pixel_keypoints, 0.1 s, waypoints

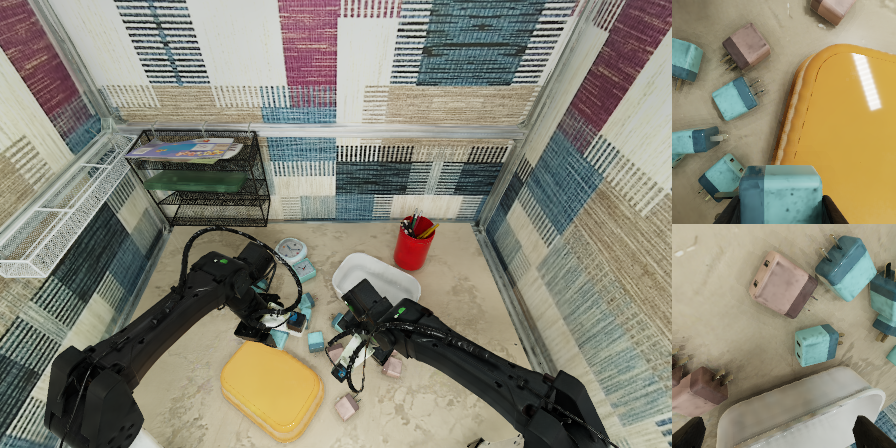R 60 266 744, -19 39 90, -74 -66 12, 85. L -137 253 711, 37 71 60, -32 70 -64, 45. Camera 840, 1 -69 -73

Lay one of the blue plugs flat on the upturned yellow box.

R526619551530662525499626536 L407657448431715455438703416
